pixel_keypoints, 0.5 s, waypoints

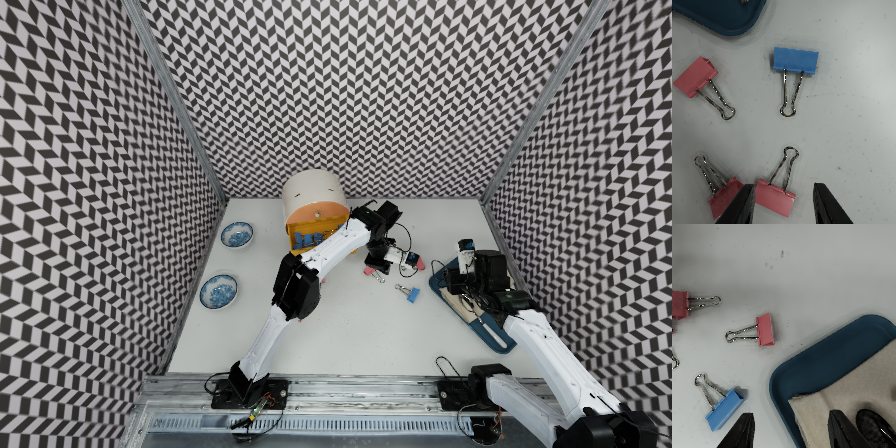R 350 146 813, -6 -10 99, 100 -8 5, 46. L 165 135 867, 41 62 67, -43 77 -46, 35. Camera 880, -1 -63 -78

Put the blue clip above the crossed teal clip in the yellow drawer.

R639592500606574500627571500 L552548550560594529568570531
